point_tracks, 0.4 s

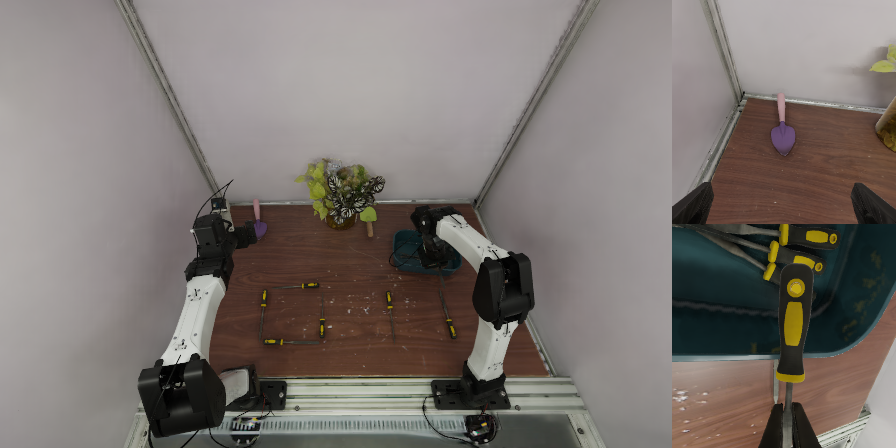R 340 144 902, 35 63 70, 94 -26 -23, 8. L -307 6 818, -12 -39 91, 99 -13 8, 93. Camera 897, -2 -65 -76
0: (434.8, 246.8, 0.818)
1: (434.0, 268.3, 0.905)
2: (442.5, 266.4, 0.899)
10: (224.3, 244.4, 0.709)
11: (253.2, 223.7, 0.822)
12: (215.2, 228.5, 0.813)

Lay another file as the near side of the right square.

0: (436.9, 261.9, 0.766)
1: (431.1, 282.5, 0.857)
2: (436.4, 279.4, 0.859)
10: (224.3, 244.4, 0.709)
11: (253.3, 223.7, 0.822)
12: (215.2, 228.5, 0.813)
